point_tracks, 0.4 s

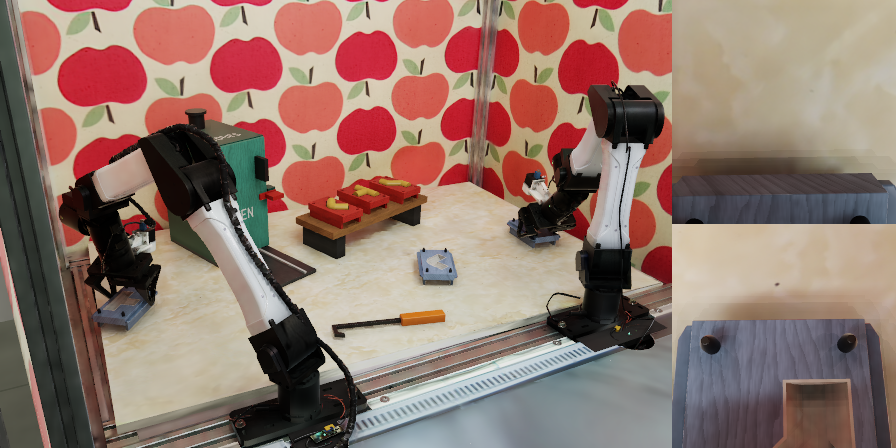R 476 17 1497, -20 48 86, 95 -13 29, 78. L -391 140 1197, 7 79 61, 98 7 -21, 78. Camera 632, 0 -92 -40
0: (559.6, 206.0, 1.395)
1: (516.8, 233.8, 1.483)
2: (551.6, 228.5, 1.512)
10: (114.2, 248.9, 1.124)
11: (155.5, 299.3, 1.187)
12: (109.2, 294.6, 1.207)

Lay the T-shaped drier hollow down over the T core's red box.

0: (562.4, 190.4, 1.378)
1: (520.7, 219.1, 1.468)
2: (552.2, 214.8, 1.493)
10: (111.9, 229.5, 1.107)
11: (151.5, 281.4, 1.171)
12: (109.5, 277.5, 1.188)
